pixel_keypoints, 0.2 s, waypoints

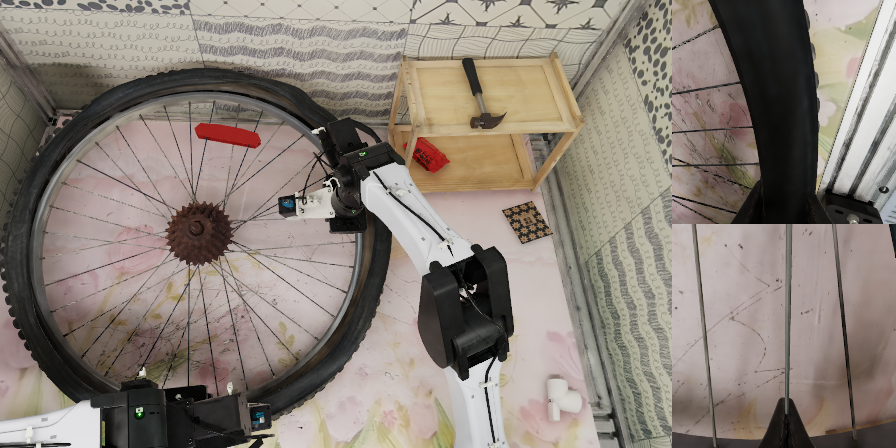R 0 -13 902, -21 28 94, -9 -96 27, 3. L -204 293 720, -1 27 96, 11 96 -27, 28. Camera 881, 4 -47 -88

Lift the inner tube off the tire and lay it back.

R515458500501497501500483499 L342808538366815533366770530
